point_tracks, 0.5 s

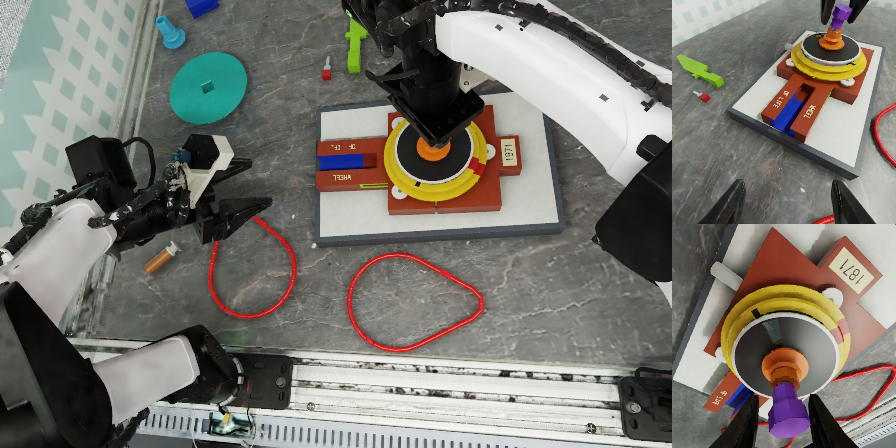R 120 -118 634, 18 31 93, 57 74 -36, 36. L -115 -55 691, 85 -30 43, 46 82 -35, 58. Camera 712, -20 -31 -93
0: (431.7, 73.0, 0.522)
1: (417.7, 114.6, 0.644)
2: (446.4, 145.1, 0.624)
10: (163.3, 209.0, 0.640)
11: (263.1, 206.9, 0.678)
12: (240.0, 161.6, 0.705)

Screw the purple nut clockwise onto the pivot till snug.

0: (431.2, 72.9, 0.522)
1: (409.7, 135.0, 0.637)
2: (454.6, 123.4, 0.631)
10: (163.3, 209.0, 0.640)
11: (263.2, 207.0, 0.677)
12: (240.0, 161.4, 0.705)
